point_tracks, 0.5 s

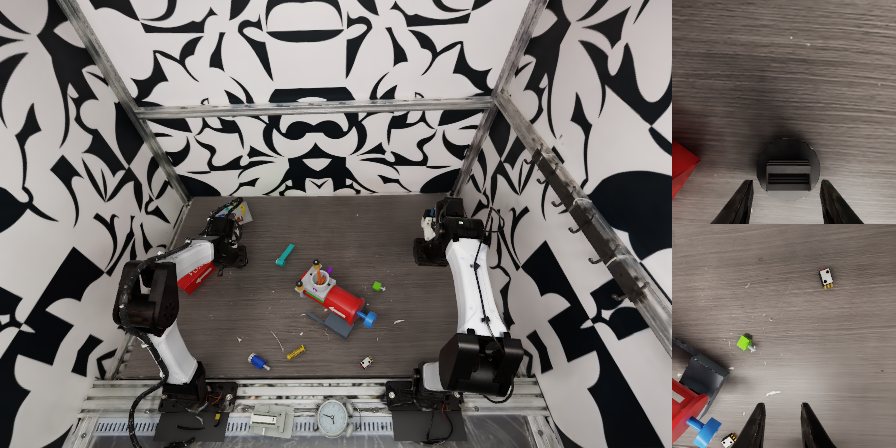R 242 96 819, -7 33 94, 100 6 6, 23. L -346 128 1040, 0 28 96, 100 -8 3, 45. Camera 921, -2 -62 -78
0: (440.5, 247.8, 0.706)
1: (415.4, 258.2, 0.818)
2: (430.5, 259.0, 0.820)
10: (225.9, 254.3, 0.925)
11: (247.3, 259.7, 1.041)
12: (228.6, 261.1, 1.039)

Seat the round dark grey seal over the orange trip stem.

0: (440.5, 247.8, 0.706)
1: (415.6, 258.2, 0.818)
2: (430.4, 259.0, 0.820)
10: (227.4, 254.6, 0.935)
11: (248.4, 259.4, 1.052)
12: (229.7, 261.0, 1.050)
